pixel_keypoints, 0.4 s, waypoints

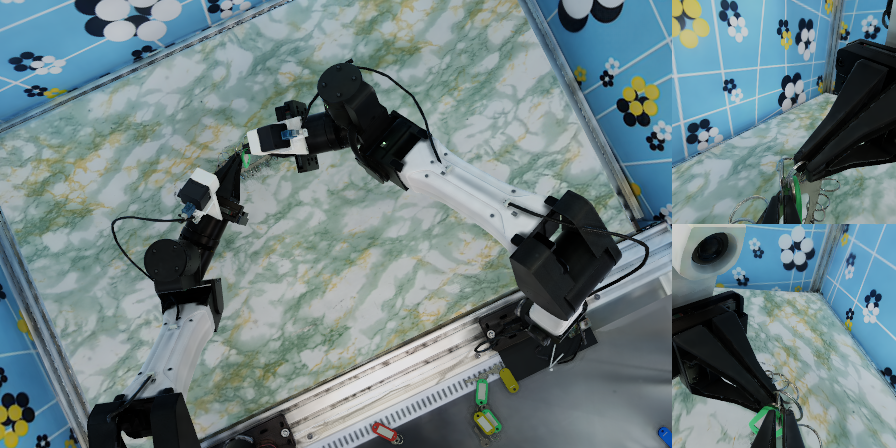R -127 -116 643, -95 16 26, -20 -97 -14, 3. L -158 -99 663, 41 -91 6, 91 41 -3, 2. Camera 815, 0 -4 -100

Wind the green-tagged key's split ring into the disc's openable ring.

R492358492419392491416374492 L369509502407410503398404503
